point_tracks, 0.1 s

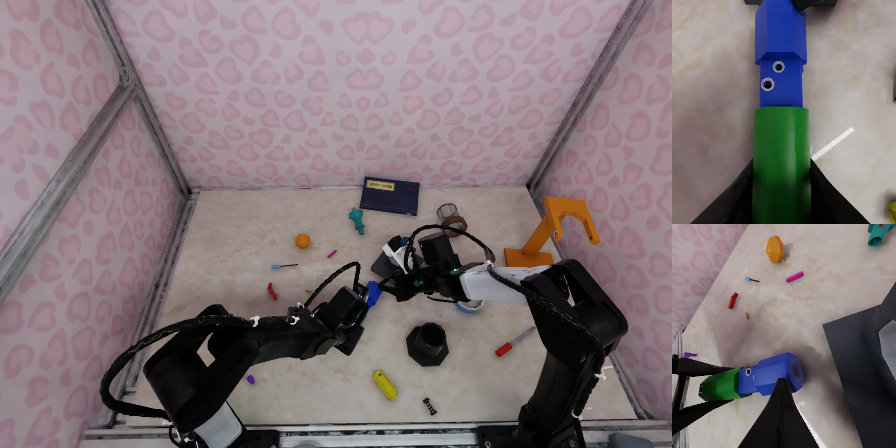R 120 158 925, -74 23 64, 62 -16 77, 0. L 27 258 886, 29 23 93, 82 44 -36, 44. Camera 871, 0 -63 -78
0: (424.6, 279.8, 0.848)
1: (380.8, 286.9, 0.917)
2: (384.9, 284.7, 0.933)
10: (332.5, 331.6, 0.774)
11: (358.2, 336.3, 0.874)
12: (336.5, 322.1, 0.897)

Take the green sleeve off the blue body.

0: (423.0, 281.4, 0.857)
1: (379.7, 288.7, 0.925)
2: (383.7, 286.4, 0.941)
10: (329.0, 335.7, 0.768)
11: (348.0, 335.6, 0.875)
12: (341.3, 331.0, 0.883)
